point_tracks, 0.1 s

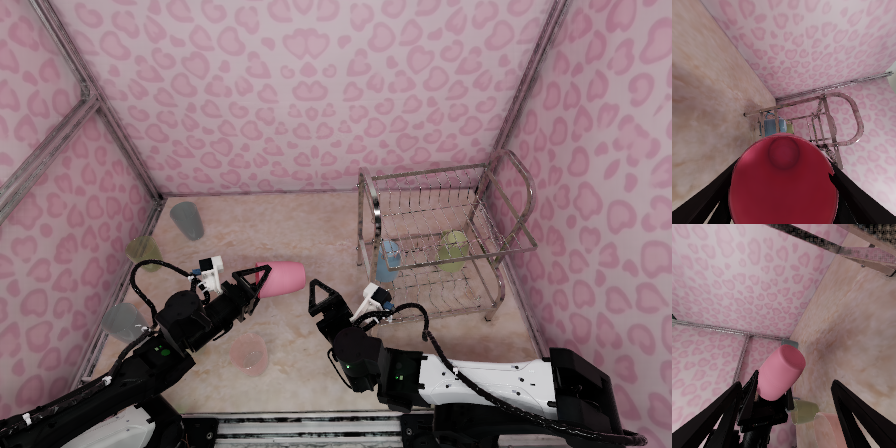R -25 150 709, -41 -59 69, 31 62 72, 90. L -158 119 753, 64 -52 56, 25 -55 -80, 77. Camera 875, -2 -64 -76
0: (349.3, 345.2, 0.626)
1: (314.4, 283.2, 0.669)
2: (332.3, 308.4, 0.748)
10: (218.4, 315.0, 0.686)
11: (265.9, 268.4, 0.714)
12: (262.4, 287.1, 0.791)

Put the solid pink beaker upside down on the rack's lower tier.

0: (335.7, 341.5, 0.617)
1: (302.2, 277.0, 0.651)
2: (314.0, 304.0, 0.735)
10: (211.8, 311.7, 0.670)
11: (255.0, 263.4, 0.702)
12: (257.6, 274.3, 0.750)
